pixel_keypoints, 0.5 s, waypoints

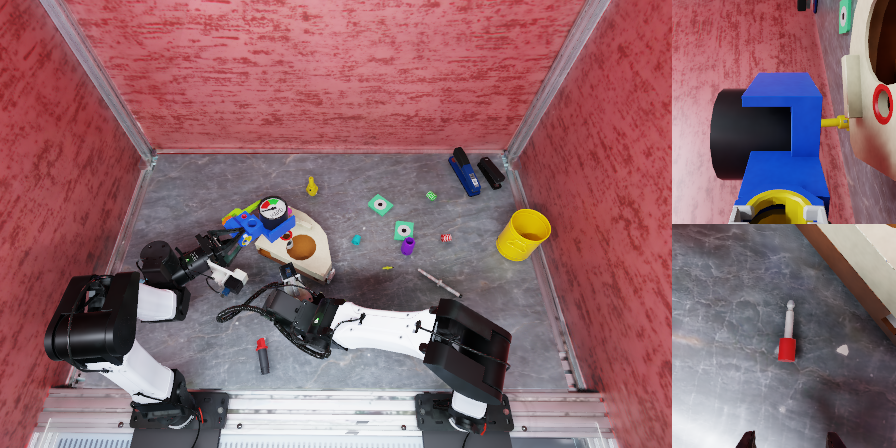R -84 192 879, -24 -1 97, 90 -37 22, 29. L -224 30 892, 78 -50 37, -7 53 85, 36. Camera 924, -1 -52 -85

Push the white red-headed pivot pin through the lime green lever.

R470645529450627525472615525 L358560501406521484404515518
